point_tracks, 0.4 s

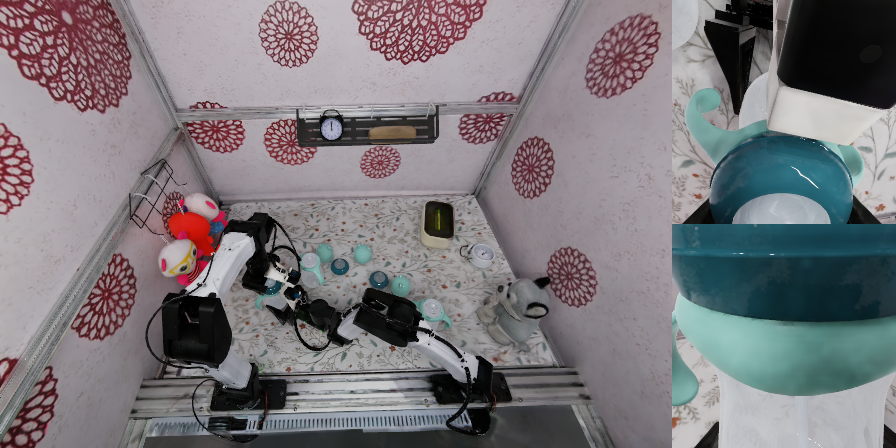R -193 241 912, -89 -34 32, 46 -68 57, 76. L -212 176 843, 0 64 77, -25 74 -62, 68. Camera 895, -2 -64 -76
0: (308.4, 313.5, 0.873)
1: (268.4, 310.0, 0.885)
2: (285.4, 285.7, 0.939)
10: (257.6, 260.8, 0.751)
11: (260.0, 295.1, 0.816)
12: (271.7, 269.9, 0.870)

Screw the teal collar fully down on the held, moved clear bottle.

0: (308.5, 312.9, 0.874)
1: (269.9, 307.3, 0.891)
2: (285.1, 286.2, 0.938)
10: (258.4, 260.9, 0.751)
11: (261.5, 295.0, 0.817)
12: (272.3, 270.2, 0.870)
